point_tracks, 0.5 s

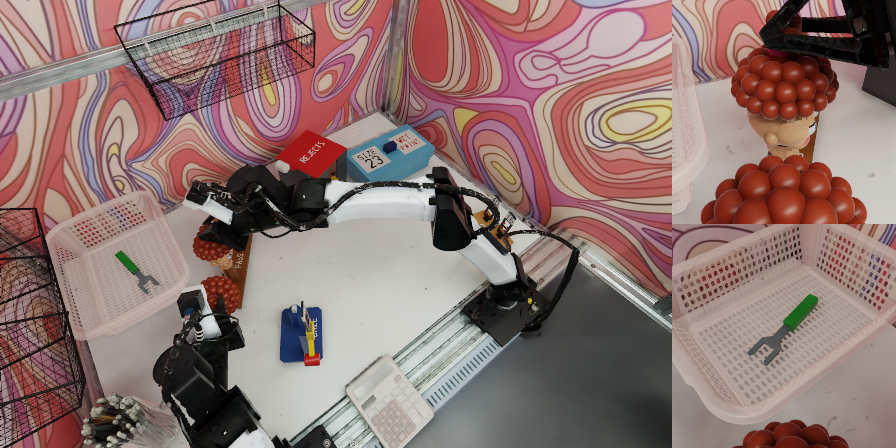R -264 13 704, -89 21 40, 7 -81 58, 26. L -231 148 643, -22 -63 74, 97 -20 12, 25. Camera 805, -1 -58 -81
0: (253.6, 217.6, 0.655)
1: (203.8, 239.6, 0.691)
2: (210.3, 221.1, 0.717)
10: (209.4, 362.7, 0.554)
11: (224.9, 300.2, 0.646)
12: (200.4, 305.8, 0.641)

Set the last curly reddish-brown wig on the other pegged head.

0: (254.1, 219.5, 0.661)
1: (206.9, 235.9, 0.705)
2: (209.6, 227.8, 0.716)
10: (209.3, 362.5, 0.554)
11: (218.0, 301.6, 0.644)
12: (207.1, 304.0, 0.642)
